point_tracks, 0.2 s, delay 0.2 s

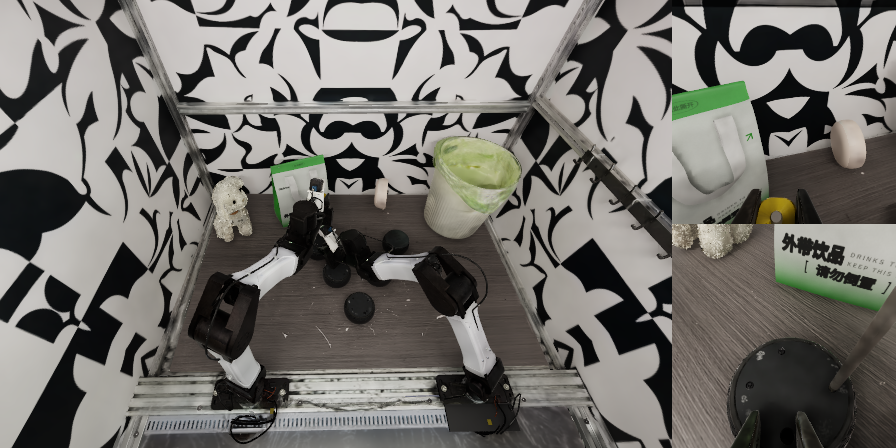R -45 85 1011, -66 -14 73, 66 -58 48, 22. L -39 -85 878, 26 -67 70, 96 22 -14, 23. Camera 898, 2 -63 -78
0: (346.7, 255.4, 0.923)
1: (319.3, 251.4, 1.001)
2: (327.3, 244.2, 1.021)
10: (311.1, 222.6, 0.794)
11: (330.0, 198.1, 0.875)
12: (316.8, 195.2, 0.881)

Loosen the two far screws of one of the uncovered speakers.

0: (347.1, 257.0, 0.929)
1: (320.4, 254.4, 1.009)
2: (328.2, 247.2, 1.029)
10: (325.1, 226.8, 0.808)
11: (323.3, 201.0, 0.897)
12: (317.0, 201.5, 0.895)
